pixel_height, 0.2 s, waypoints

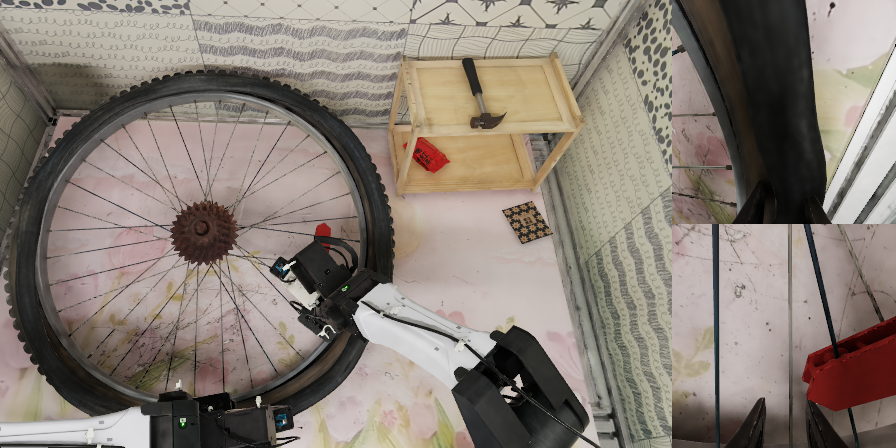R 9 825 278, -15 94 30, 58 -17 80, 31. L -143 822 82, 4 97 23, 18 22 -96, 27. Camera 881, 3 88 47, 100 -4 0

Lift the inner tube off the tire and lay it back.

R324307052498499500501 L225425059500500500496
